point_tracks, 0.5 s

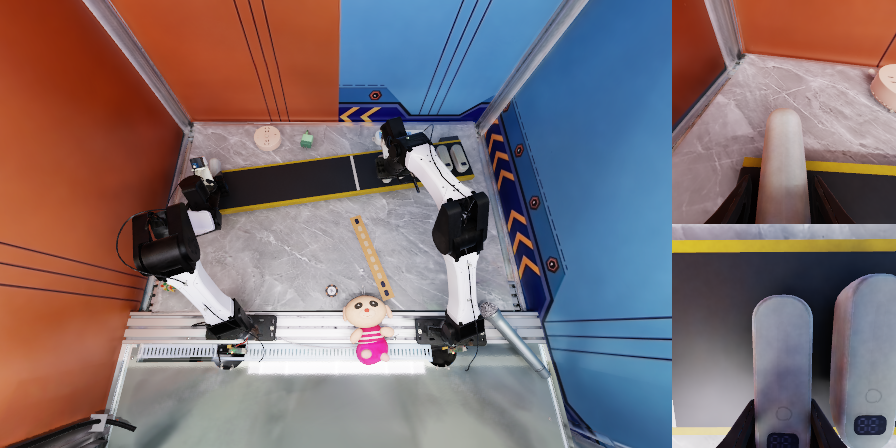R 174 -174 917, -5 8 100, 99 -15 6, 34. L -421 -165 922, -19 -68 70, 98 -20 7, 44. Camera 853, 0 -36 -93
0: (396.0, 162.3, 0.798)
1: (378.8, 174.3, 0.916)
2: (394.2, 172.2, 0.919)
10: (209.0, 197.5, 0.838)
11: (223.5, 174.4, 0.924)
12: (204.7, 177.8, 0.920)

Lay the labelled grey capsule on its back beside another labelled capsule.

0: (395.0, 162.9, 0.805)
1: (380.6, 173.5, 0.923)
2: (390.3, 172.1, 0.926)
10: (210.8, 195.5, 0.853)
11: (224.5, 171.9, 0.937)
12: (206.0, 175.1, 0.932)
